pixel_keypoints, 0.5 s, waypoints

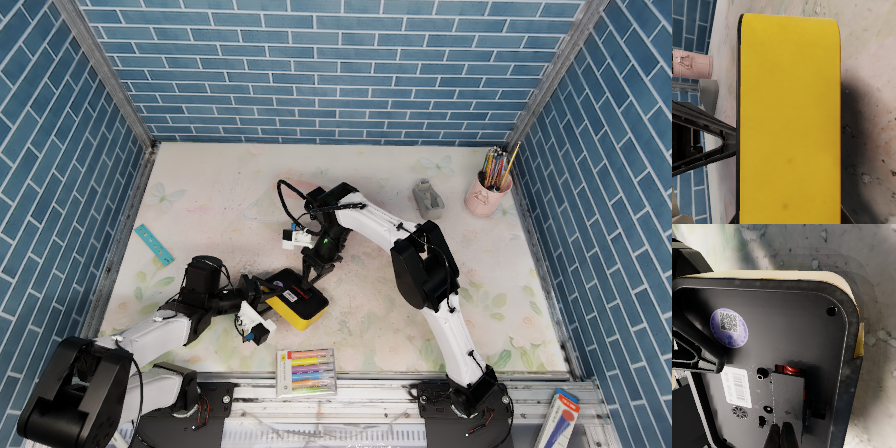R -70 141 890, -47 83 28, 45 -5 89, 0. L -143 173 883, 82 2 57, -36 80 48, 41. Camera 909, 2 -52 -85

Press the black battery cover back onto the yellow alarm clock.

R492531505467593504471591504 L391616500439613489442604511
